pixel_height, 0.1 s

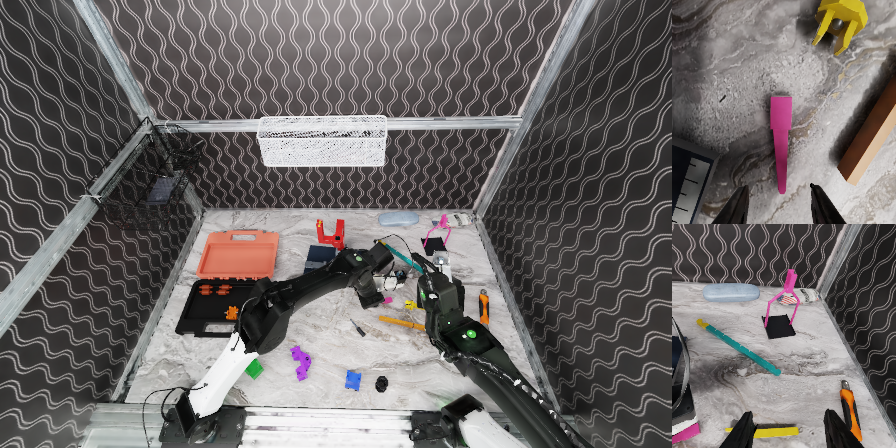R 249 646 374, 32 44 84, 95 -22 -24, 46. L 96 826 411, 29 95 8, 25 1 -97, 42. Camera 870, -2 75 66, 100 3 0

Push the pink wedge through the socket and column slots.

R440279223500500500501 L373301028501500502499
